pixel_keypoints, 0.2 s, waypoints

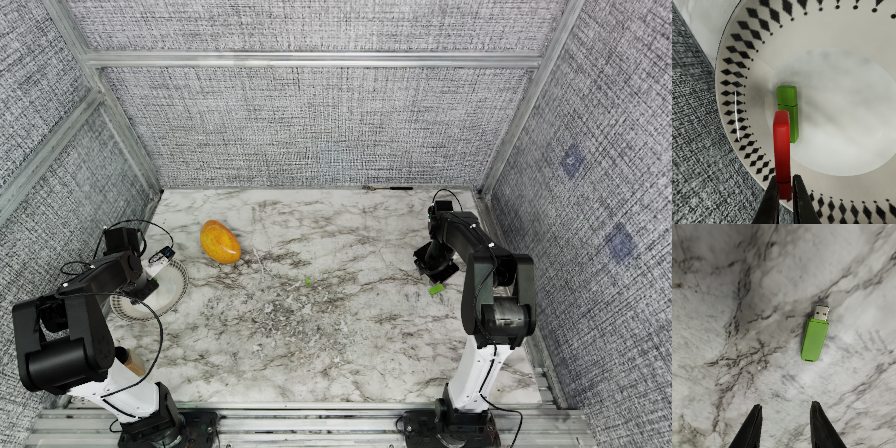R 250 143 948, -2 59 81, 59 66 -47, 33. L -527 166 924, -40 34 85, 72 69 7, 7. Camera 893, 0 -64 -77

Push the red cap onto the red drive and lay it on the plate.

R608546514591571512604596502 L298580500305598499299591500
